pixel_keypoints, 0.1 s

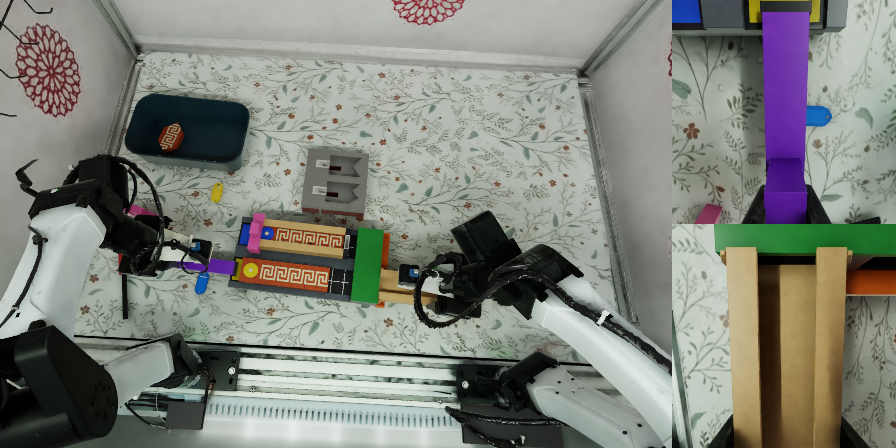R 183 123 719, -34 28 90, 11 -94 33, 56. L -303 63 724, 18 35 92, -12 94 -33, 20. Camera 800, 2 -33 -94

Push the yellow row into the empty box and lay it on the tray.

R638588517595625518596578511 L296520500337560504340541496
